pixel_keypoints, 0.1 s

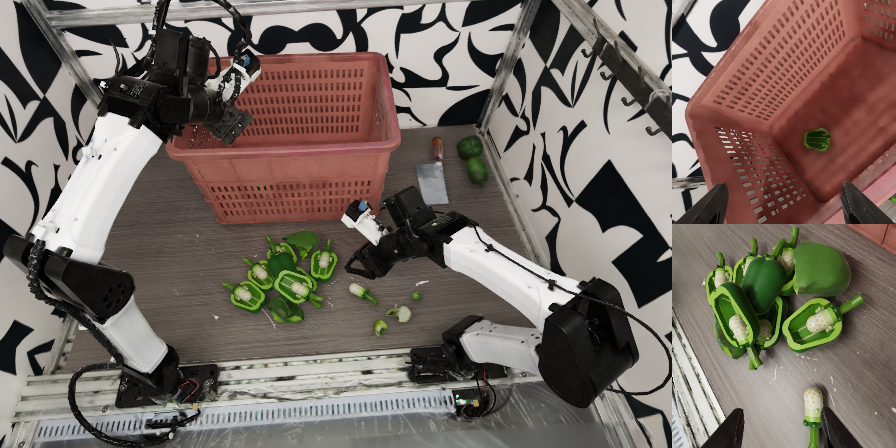R 45 79 795, -64 32 70, 55 -44 71, 51. L -205 -226 720, 14 -28 95, 70 71 11, 75. Camera 841, -2 -57 -82

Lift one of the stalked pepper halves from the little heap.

R561517488505557463521533480 L366342477414379479385321487
